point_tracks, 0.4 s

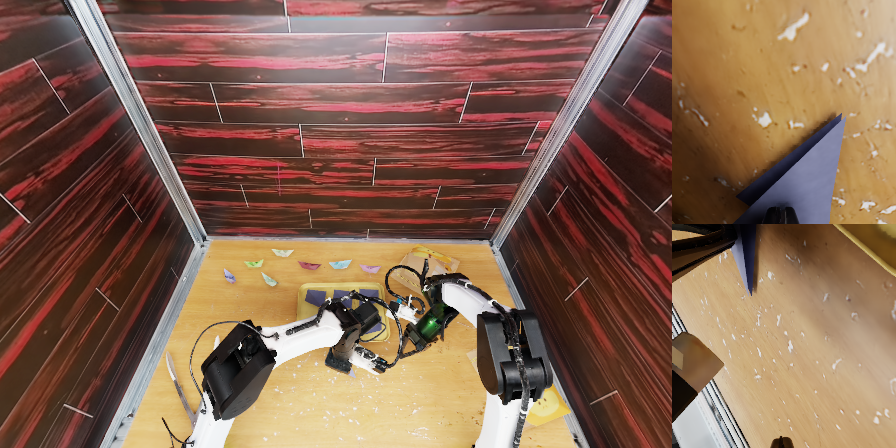R 177 346 793, -61 76 22, 56 22 80, 0. L 20 382 832, 3 68 74, -37 69 -62, 0. Camera 888, -1 -70 -71
0: (433.0, 322.9, 0.766)
1: (400.8, 354.1, 0.785)
2: (403.7, 353.2, 0.801)
10: (342.9, 344.2, 0.744)
11: (342.0, 364.0, 0.826)
12: (344.6, 357.0, 0.838)

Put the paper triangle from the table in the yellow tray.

0: (433.0, 323.0, 0.766)
1: (400.8, 354.3, 0.785)
2: (403.7, 353.3, 0.801)
10: (343.7, 346.2, 0.747)
11: (342.0, 366.4, 0.828)
12: (344.5, 359.5, 0.841)
